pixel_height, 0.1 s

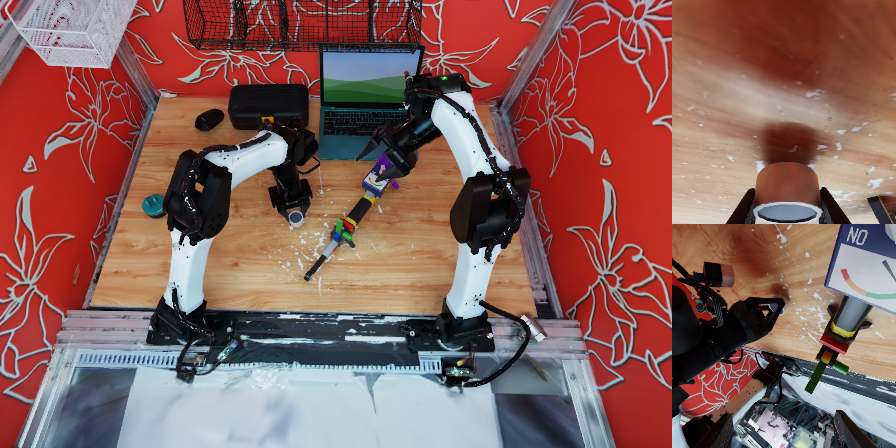R 84 661 486, -69 71 -17, 68 54 -49, 62. L -103 833 454, 7 96 -26, 96 1 29, 40. Camera 869, 1 89 46, 100 -1 0

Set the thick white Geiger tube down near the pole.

R371167208500500500501 L295215037500499500496
